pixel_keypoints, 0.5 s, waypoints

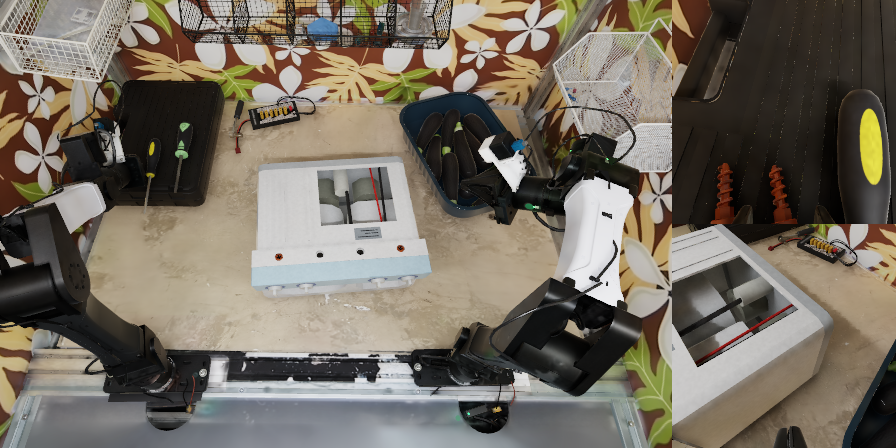R 243 -69 707, -73 -18 66, 55 -73 41, 0. L -478 -137 898, -14 -36 92, 99 -14 9, 30. Camera 834, 1 -48 -88

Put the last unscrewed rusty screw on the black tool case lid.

R701456500629449500634438500 L264450386305423402270429399
